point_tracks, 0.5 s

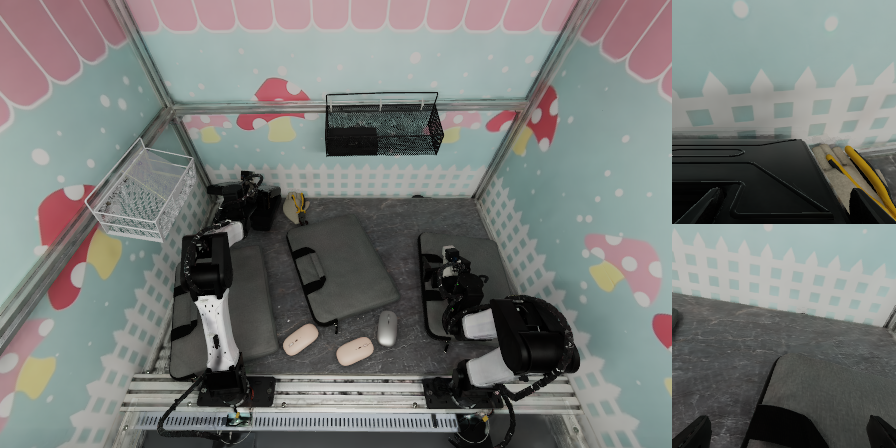R 336 111 897, -5 -65 76, 99 -15 -6, 92. L -289 -125 1043, 15 -57 81, 99 11 -11, 73. Camera 883, 0 -63 -77
0: (453.9, 289.0, 0.806)
1: (422.6, 260.7, 0.900)
2: (457.5, 255.8, 0.893)
10: (245.8, 207.4, 0.946)
11: (270.9, 192.1, 1.038)
12: (247.4, 189.6, 1.048)

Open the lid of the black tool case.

10: (252.6, 181.0, 0.974)
11: (274.9, 164.2, 1.057)
12: (252.4, 162.4, 1.065)
